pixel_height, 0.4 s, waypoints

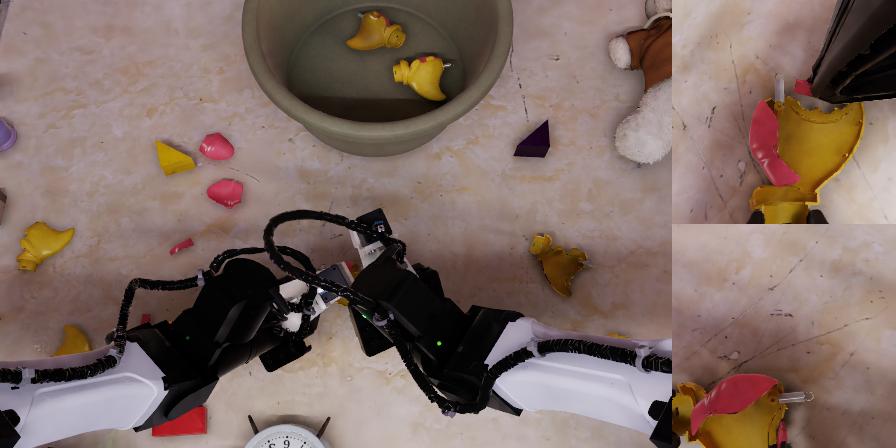R 9 807 259, -35 74 57, 90 10 43, 3. L -63 816 250, 51 69 51, 48 26 -84, 22. Camera 850, -4 92 39, 100 4 0

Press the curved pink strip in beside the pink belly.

R369289031500500499497 L310298033500499500495
